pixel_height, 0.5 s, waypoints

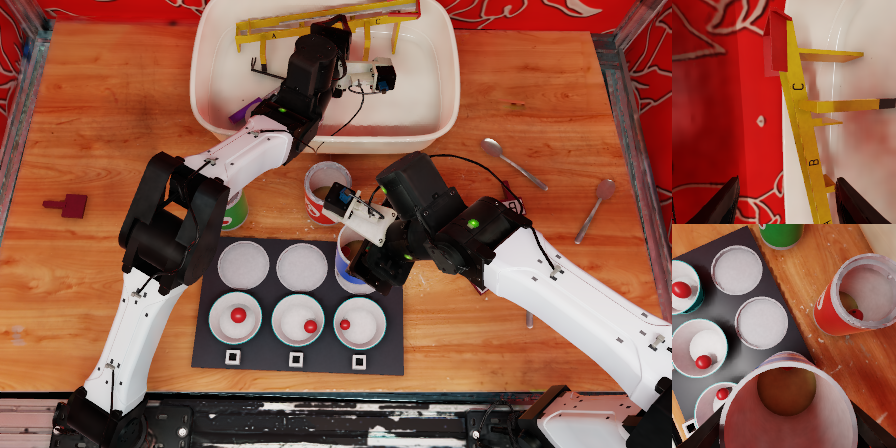R 65 731 261, -45 87 22, 45 1 89, 76. L 28 730 635, 28 25 93, -2 97 -26, 64. Camera 860, 3 93 37, 100 -3 0

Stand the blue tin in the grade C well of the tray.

R365252104500500500460 L338039129500500500499
